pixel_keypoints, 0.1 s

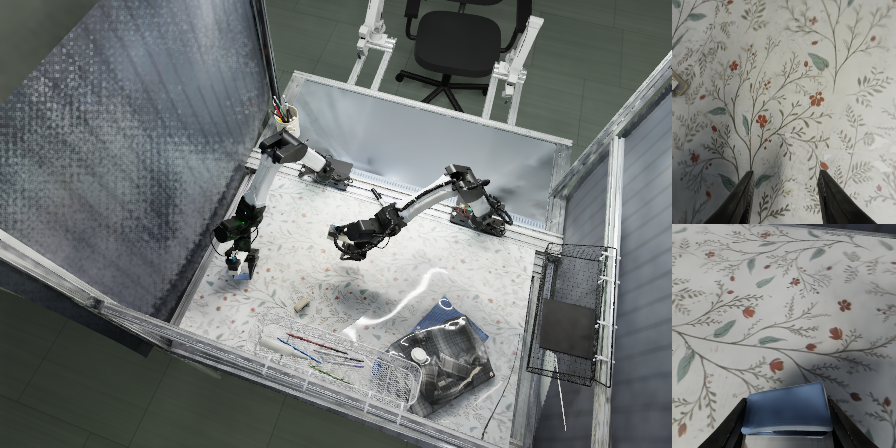R -322 175 1486, -5 96 26, -99 -7 7, 57. L 28 96 1480, -58 42 70, 14 -79 59, 44. Camera 1448, 0 -45 -89

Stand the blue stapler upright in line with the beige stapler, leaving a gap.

R404528505411582488393579485 L535508495513514495509532499
